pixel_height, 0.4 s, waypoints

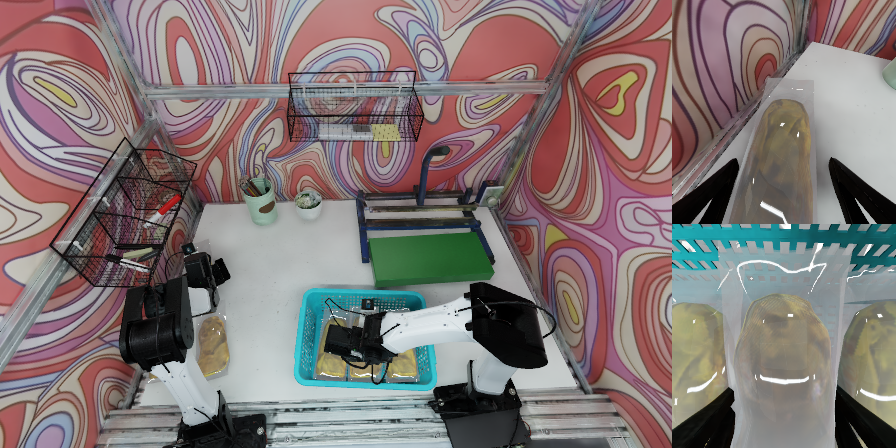R 70 852 309, 1 93 38, 100 0 -4, 77. L -422 831 532, -43 57 71, 86 0 51, 92. Camera 880, -1 75 66, 100 1 0

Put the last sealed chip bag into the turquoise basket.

R366342055499500500515 L203272048500500500500
